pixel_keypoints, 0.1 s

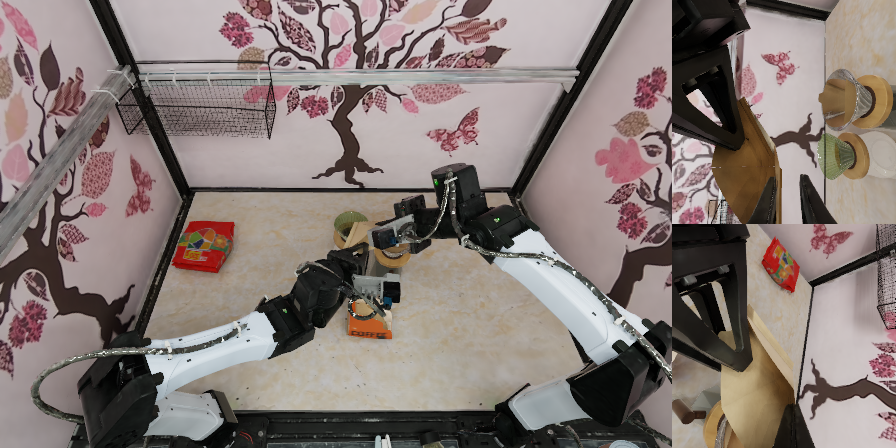R 97 2 736, -71 3 70, -20 -96 -17, 1. L 57 58 747, 51 -54 67, 4 79 61, 15. Camera 885, 0 -65 -76

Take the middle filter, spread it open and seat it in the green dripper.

R599498500547504499546494500 L500596492530547488530532493
